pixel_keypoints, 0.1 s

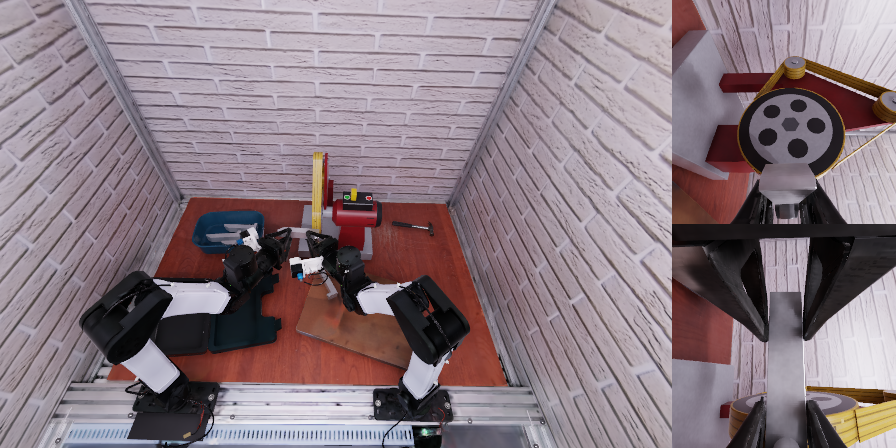R -76 41 861, -63 -59 51, 6 -69 -72, 27. L -143 35 861, 51 -62 60, 7 -67 -74, 27. Camera 887, 3 -65 -76

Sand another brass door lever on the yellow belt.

R500560500475524489475518511 L426559500452511504453524496
